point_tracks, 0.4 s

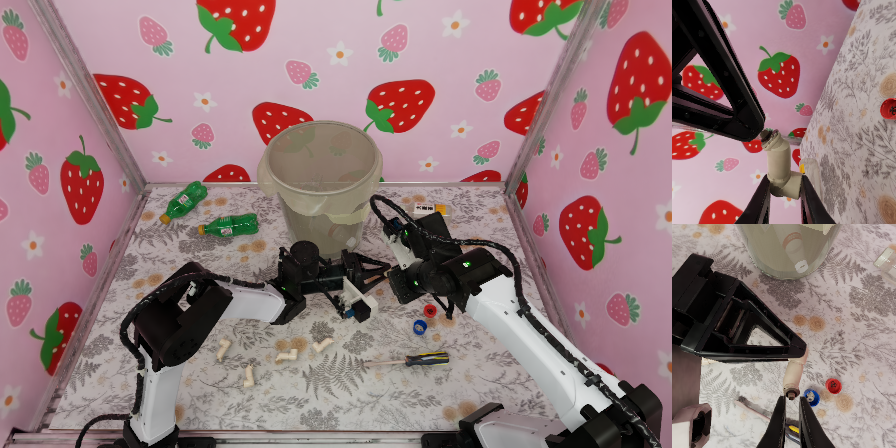R 129 110 786, -25 16 96, 88 -38 29, 12. L 102 101 841, 98 -11 14, 0 78 62, 22. Camera 875, -1 -64 -76
0: (427.8, 276.3, 0.671)
1: (393.1, 281.8, 0.781)
2: (406.4, 275.1, 0.791)
10: (328.5, 278.2, 0.824)
11: (382.6, 277.7, 0.855)
12: (384.0, 263.8, 0.828)

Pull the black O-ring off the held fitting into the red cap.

0: (425.4, 276.3, 0.681)
1: (391.4, 281.7, 0.791)
2: (404.3, 275.3, 0.800)
10: (328.5, 278.2, 0.824)
11: (382.7, 276.1, 0.851)
12: (383.9, 265.4, 0.831)
